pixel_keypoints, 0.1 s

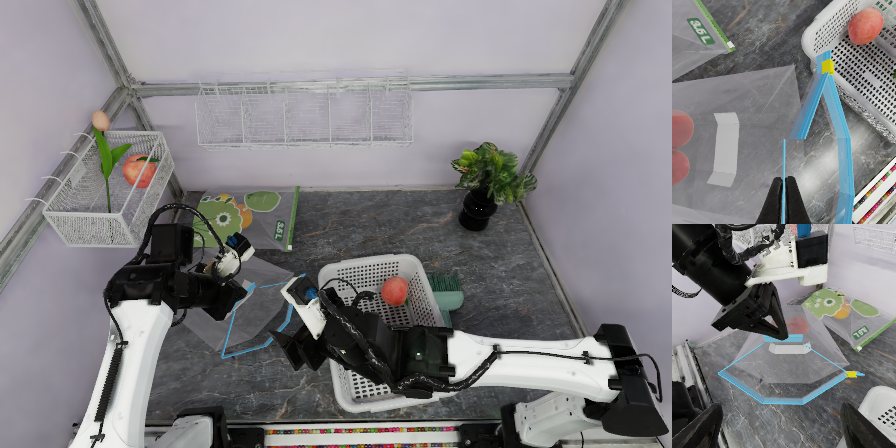R -77 160 625, -75 -18 63, 60 -59 54, 85. L -194 140 725, 40 21 89, 78 43 -45, 1. Camera 875, -1 -64 -77

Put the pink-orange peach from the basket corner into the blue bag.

R537687527476698571517635557 L360599500407606502402600498
